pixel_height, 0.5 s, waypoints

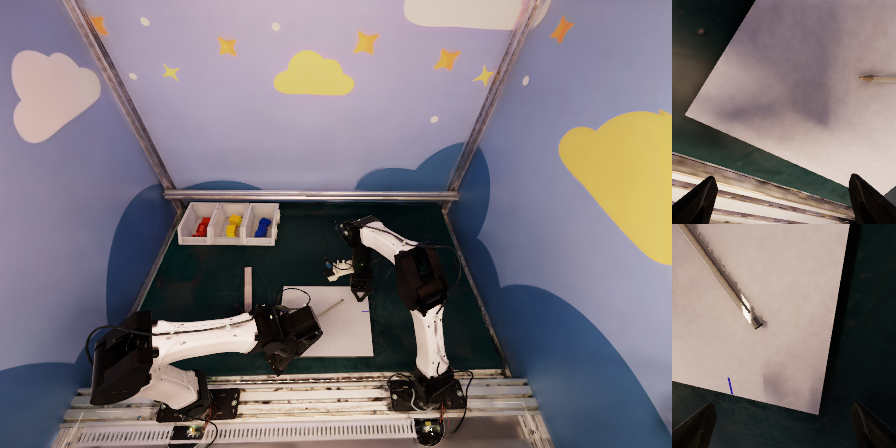R 98 838 472, 0 97 -24, 0 24 97, 95. L -87 835 265, 19 97 14, 74 -23 63, 95. Camera 891, 2 74 67, 100 -3 0

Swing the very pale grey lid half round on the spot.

R359288048500500500501 L298351050501500500501
